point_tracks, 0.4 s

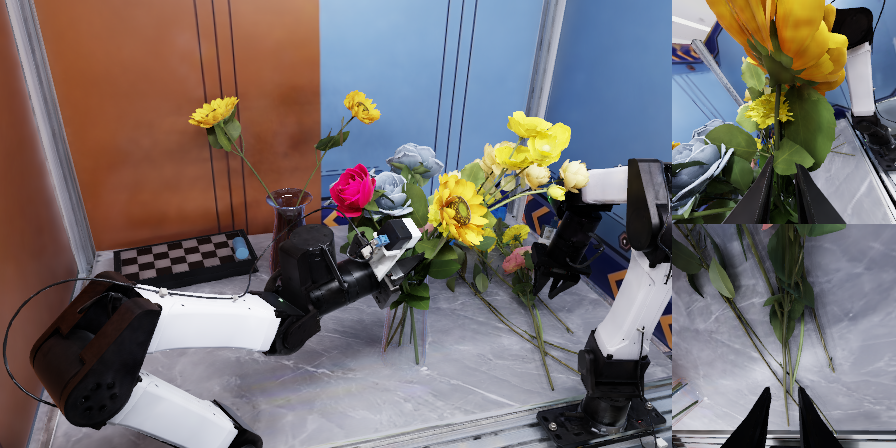R 415 133 1086, -15 80 58, 98 21 -3, 29. L 122 39 818, 86 -34 38, 48 79 -39, 22. Camera 721, 0 -88 -48
0: (568.9, 243.8, 1.017)
1: (532.4, 288.2, 1.087)
2: (556.9, 293.5, 1.086)
10: (349.4, 280.7, 0.772)
11: (425.4, 261.8, 0.809)
12: (410.2, 239.1, 0.826)

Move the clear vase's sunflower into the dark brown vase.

0: (573.2, 239.0, 1.008)
1: (535.4, 283.1, 1.080)
2: (560.5, 288.9, 1.079)
10: (358.7, 269.7, 0.774)
11: (433.8, 249.0, 0.810)
12: (418.4, 226.6, 0.825)
